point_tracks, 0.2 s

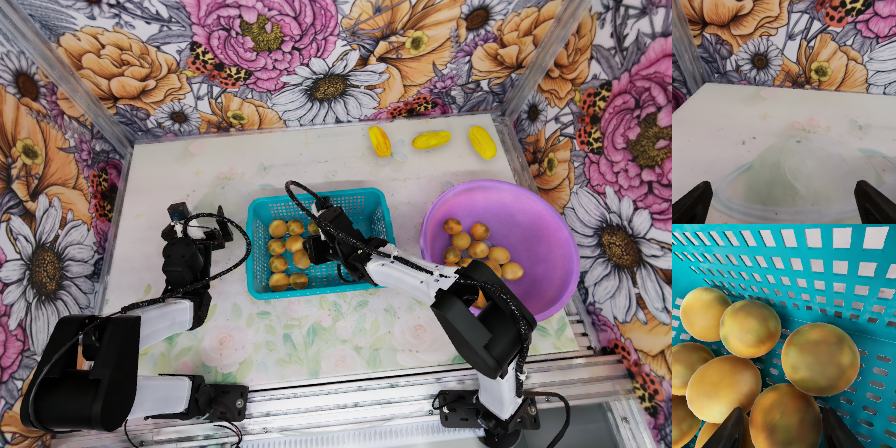R -51 47 850, -50 -6 86, 85 -20 48, 52. L -319 -21 793, -20 -76 61, 98 -20 7, 93. Camera 822, -1 -42 -91
0: (339.9, 248.6, 0.746)
1: (302.5, 246.1, 0.832)
2: (328.0, 239.6, 0.867)
10: (197.4, 257.3, 0.720)
11: (224.1, 210.3, 0.797)
12: (175.6, 220.0, 0.790)

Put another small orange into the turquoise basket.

0: (348.3, 246.2, 0.701)
1: (308.4, 244.2, 0.789)
2: (334.6, 237.5, 0.823)
10: (197.3, 257.3, 0.720)
11: (224.0, 210.2, 0.797)
12: (175.6, 220.0, 0.790)
